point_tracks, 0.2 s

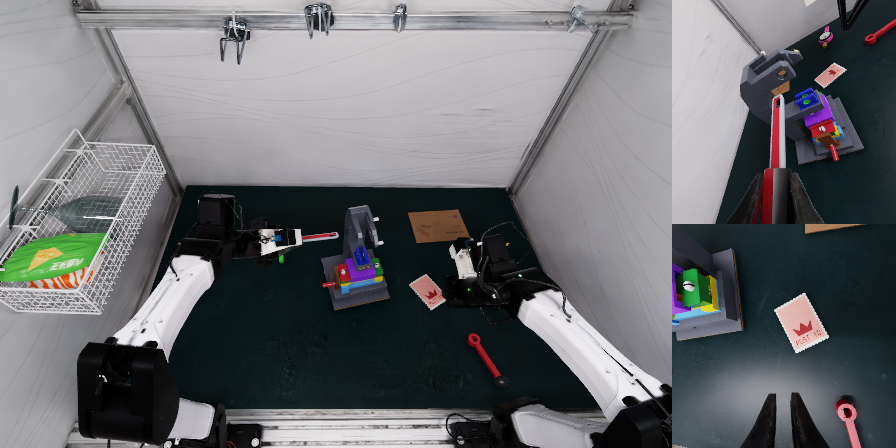R 263 161 822, -23 22 95, 97 5 22, 11. L -92 36 787, 81 -4 58, 10 99 -7, 22. Camera 877, 1 -64 -77
0: (480.3, 290.7, 0.708)
1: (442.8, 292.8, 0.818)
2: (454.6, 292.9, 0.825)
10: (243.0, 244.2, 0.717)
11: (295.9, 249.5, 0.785)
12: (294.1, 230.7, 0.788)

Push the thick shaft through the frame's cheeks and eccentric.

0: (464.2, 286.4, 0.742)
1: (425.1, 285.5, 0.848)
2: (435.6, 285.4, 0.859)
10: (243.0, 244.2, 0.717)
11: (295.6, 246.5, 0.786)
12: (294.3, 233.8, 0.788)
